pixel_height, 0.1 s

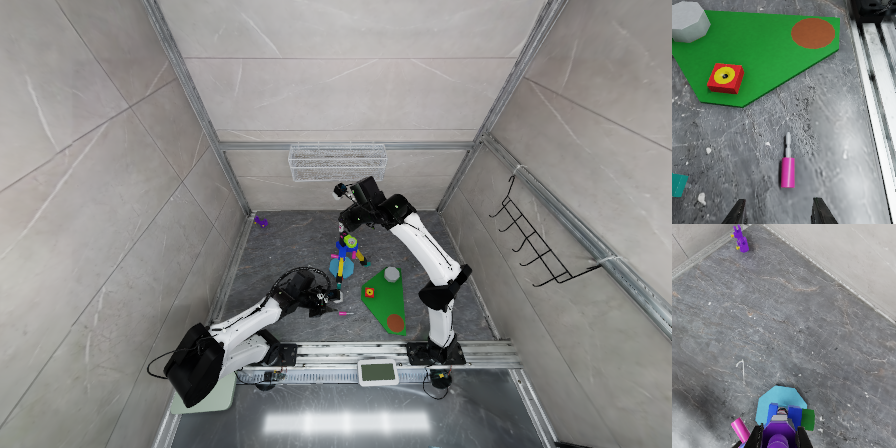R 27 551 493, -50 71 50, 71 0 71, 19. L -7 801 271, 78 63 6, 2 7 -100, 35. Camera 910, 0 76 65, 100 0 0

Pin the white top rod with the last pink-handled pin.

R346218369501510500481 L334308084495500508499
